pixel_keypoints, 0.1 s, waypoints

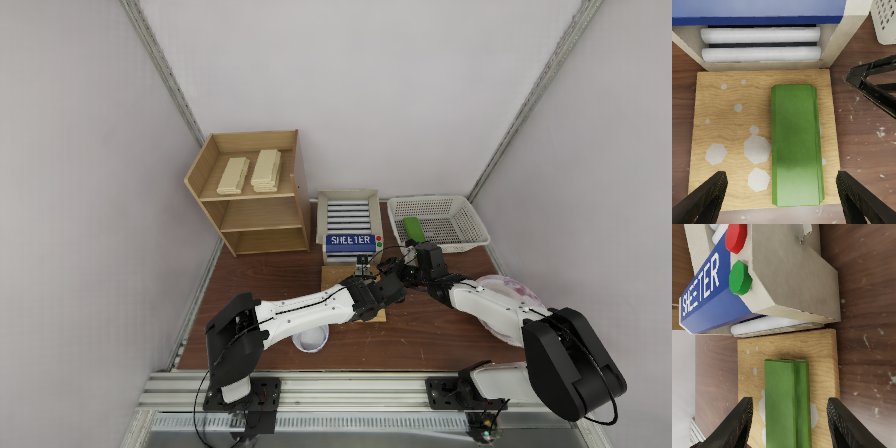R 170 158 778, -57 3 82, 73 48 48, 52. L 76 208 710, 4 8 100, 100 2 -4, 87. Camera 795, -1 -64 -77

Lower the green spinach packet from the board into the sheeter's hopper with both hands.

R579576497544563501555573495 L528621512542608512506606508
